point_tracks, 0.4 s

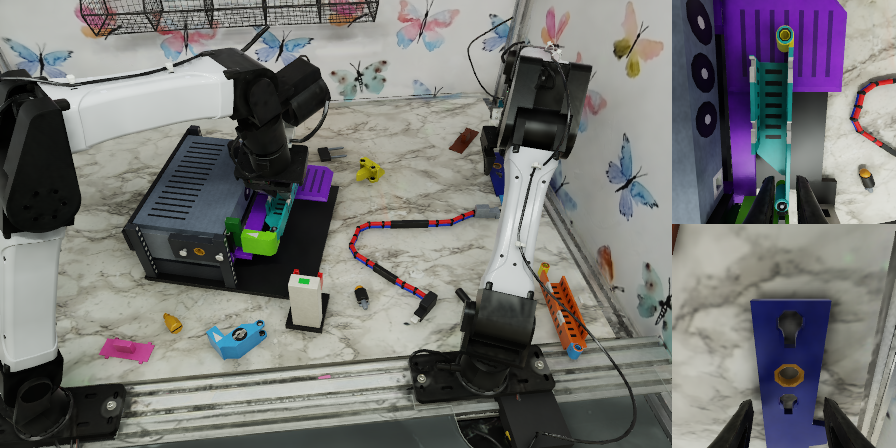R 349 -116 1027, 1 69 73, 100 1 -3, 54. L -92 -53 790, 4 45 89, 99 9 -9, 17. Camera 685, -1 -69 -72
0: (515.0, 121.5, 0.940)
1: (483.0, 169.0, 1.028)
2: (518.3, 169.2, 1.026)
10: (267.7, 147.7, 0.683)
11: (291.1, 192.3, 0.788)
12: (268.7, 190.2, 0.791)

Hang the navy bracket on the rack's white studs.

0: (514.9, 123.8, 0.942)
1: (482.9, 171.1, 1.030)
2: (517.8, 171.3, 1.028)
10: (267.6, 147.7, 0.683)
11: (291.0, 192.3, 0.788)
12: (268.5, 190.3, 0.791)
